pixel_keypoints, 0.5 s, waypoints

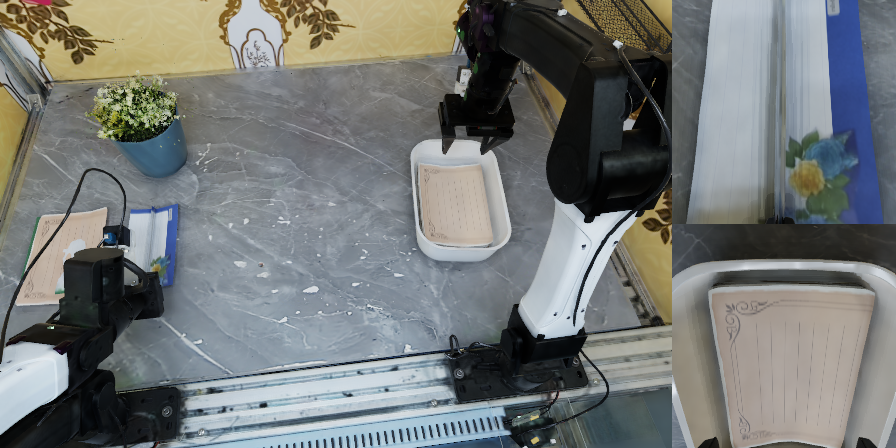R 223 -134 748, -1 53 85, 100 2 0, 64. L -329 99 739, -10 -21 97, 99 -10 8, 2. Camera 702, 0 -52 -86

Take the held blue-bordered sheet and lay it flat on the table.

R648304500603384500652386500 L282625499315581498305583499
